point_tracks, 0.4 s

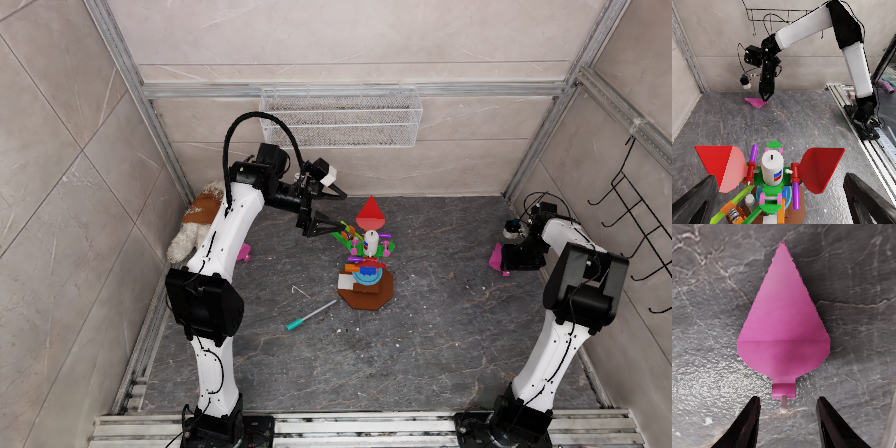R 524 129 1007, 1 51 86, 100 -1 0, 42. L 8 -29 745, 96 24 17, -7 75 -66, 91. Camera 897, 0 -64 -77
0: (530.4, 249.3, 0.904)
1: (500.5, 267.2, 1.007)
2: (521.1, 267.0, 1.007)
10: (286.7, 197.2, 0.724)
11: (338.2, 229.9, 0.708)
12: (341.1, 193.7, 0.782)

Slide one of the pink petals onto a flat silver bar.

0: (526.6, 253.8, 0.919)
1: (497.2, 271.6, 1.021)
2: (517.6, 271.5, 1.022)
10: (286.7, 197.1, 0.724)
11: (338.2, 229.9, 0.708)
12: (341.2, 193.5, 0.782)
